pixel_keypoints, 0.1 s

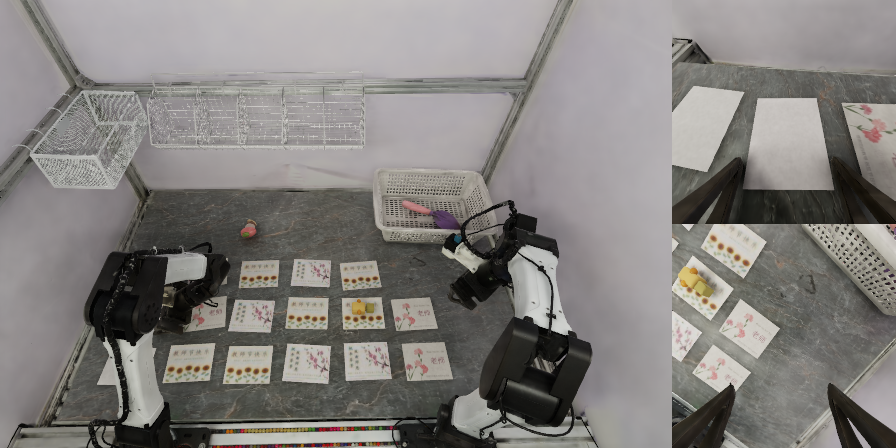R 306 148 837, -23 40 89, 75 -50 43, 91. L -458 235 919, -81 45 38, -13 -76 63, 91. Camera 883, 1 -63 -78

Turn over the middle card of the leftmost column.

R660571500613615498642572502 L356608502331604505322666500
